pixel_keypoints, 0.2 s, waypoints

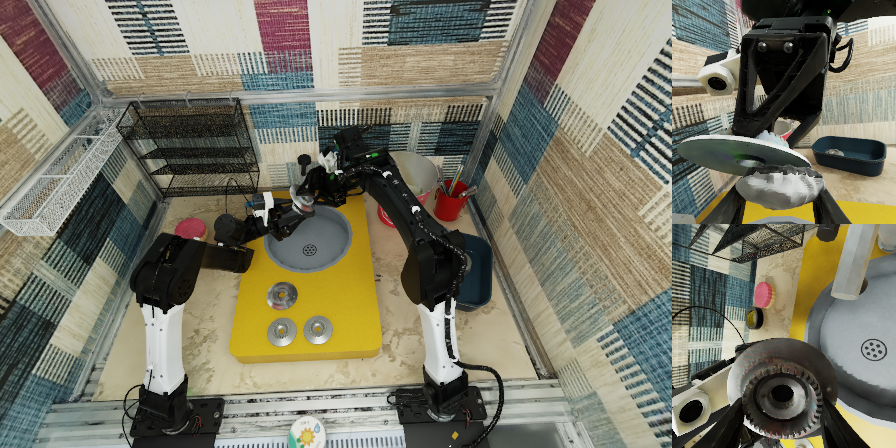R -72 -73 825, -74 25 63, 67 33 66, 53. L -94 -39 841, 92 -38 -6, 30 82 -49, 45. Camera 853, -2 -64 -77

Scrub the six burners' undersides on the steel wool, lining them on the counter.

R502441471460461484474472463 L424504500468492501462466497
